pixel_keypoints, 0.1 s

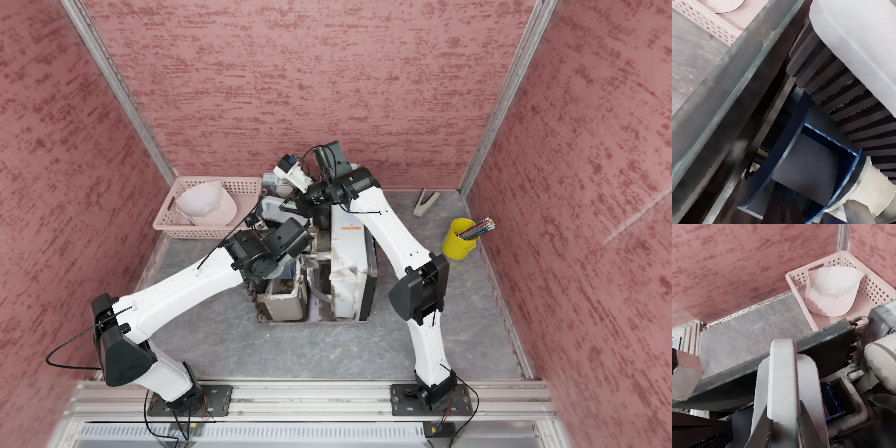R -131 -47 770, -84 22 50, 29 -59 75, 15. L -149 73 778, -10 -4 99, 84 -54 6, 0. Camera 885, 0 -62 -79

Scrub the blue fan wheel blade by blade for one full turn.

R500458483459482493462475479 L440553514448540512442546511
